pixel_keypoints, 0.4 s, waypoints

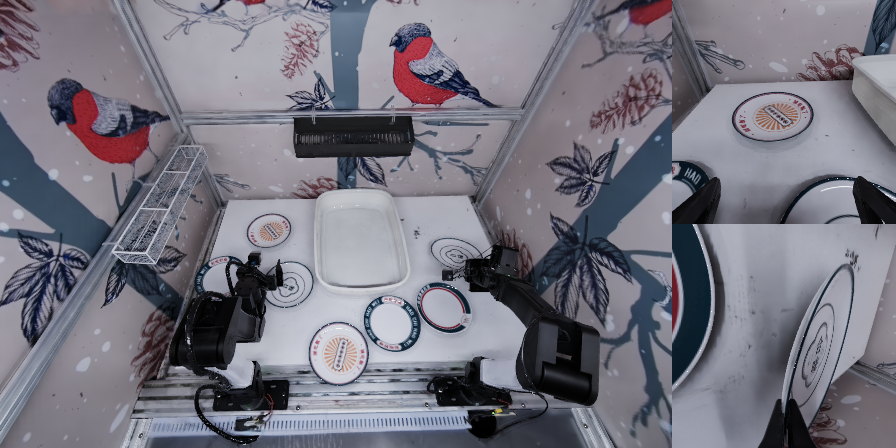R 439 155 921, -2 -1 100, -1 -100 -1, 4. L -240 131 915, -3 -63 78, 100 0 4, 93. Camera 889, -1 -64 -77

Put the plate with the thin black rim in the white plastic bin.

R620544504601529501601524498 L422602500
